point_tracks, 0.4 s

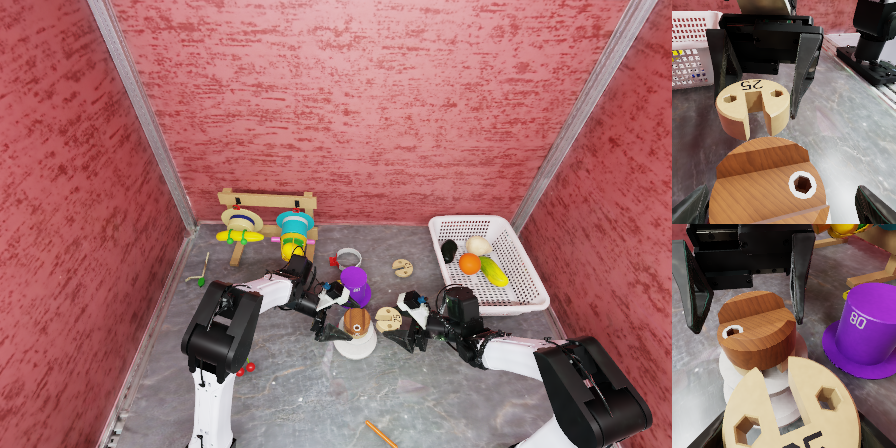R 143 249 853, -87 2 49, 36 -65 67, 66. L 38 244 850, 93 38 3, -25 67 -70, 85. Camera 888, 2 -69 -72
0: (440.7, 328.4, 0.794)
1: (387.9, 336.9, 0.824)
2: (396.3, 308.4, 0.881)
10: (306.8, 303.0, 0.846)
11: (346.2, 339.5, 0.813)
12: (355.2, 303.4, 0.887)

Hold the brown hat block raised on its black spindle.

0: (440.7, 328.5, 0.794)
1: (388.5, 334.8, 0.829)
2: (395.8, 310.5, 0.877)
10: (311.1, 303.2, 0.851)
11: (350.5, 339.3, 0.822)
12: (358.9, 302.7, 0.894)
